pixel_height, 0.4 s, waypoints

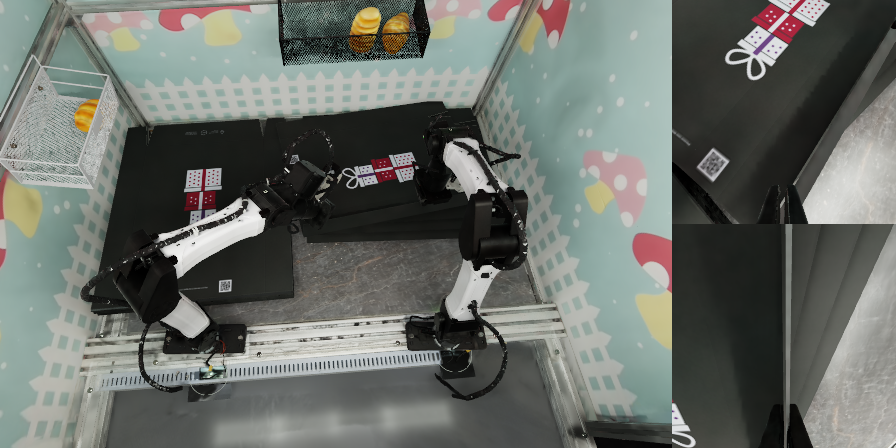R 255 860 511, -5 100 -5, 25 -3 -97, 2. L -16 799 461, 42 78 46, 75 -2 -66, 0. Camera 965, 1 89 46, 100 -1 0

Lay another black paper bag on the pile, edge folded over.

R429200097489514493498 L342201164508506493501
